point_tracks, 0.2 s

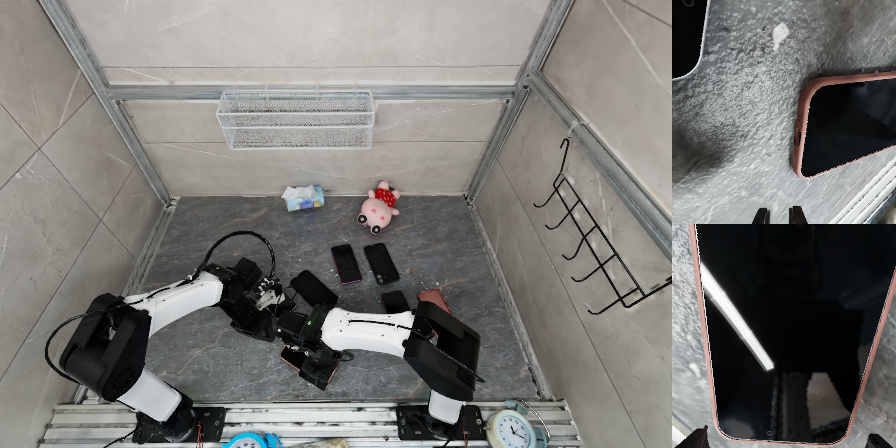R -25 361 805, 3 65 76, 49 -67 56, 72. L -179 298 840, 44 74 51, 77 -2 -64, 11. Camera 888, 0 -64 -77
0: (323.3, 349.8, 0.715)
1: (316.5, 384.0, 0.780)
2: (334.9, 350.4, 0.831)
10: (241.6, 309.6, 0.779)
11: (272.1, 338.4, 0.830)
12: (264.6, 335.9, 0.850)

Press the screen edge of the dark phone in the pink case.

0: (322.9, 351.7, 0.718)
1: (316.2, 385.3, 0.783)
2: (334.5, 351.8, 0.834)
